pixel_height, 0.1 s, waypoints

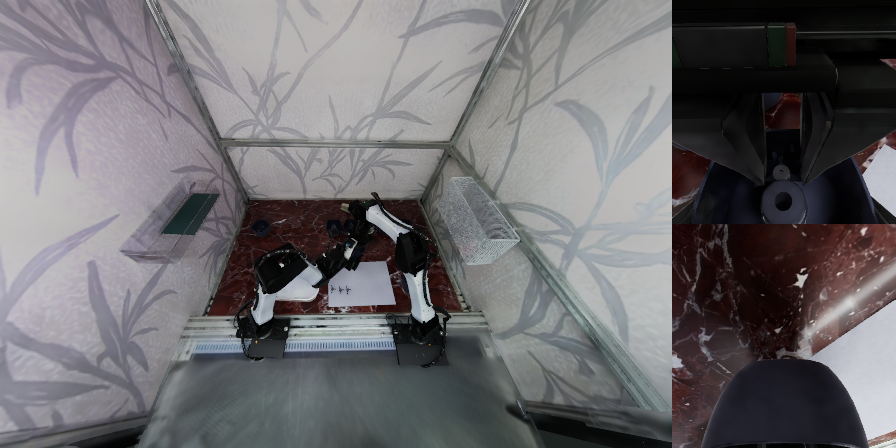R 120 773 490, -10 99 -12, 75 -1 -67, 22. L 100 779 466, 63 31 71, 75 1 -66, 84. Camera 867, 2 78 63, 100 -2 0

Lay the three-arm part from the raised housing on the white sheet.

R357247093501500500482 L354251087500501500493
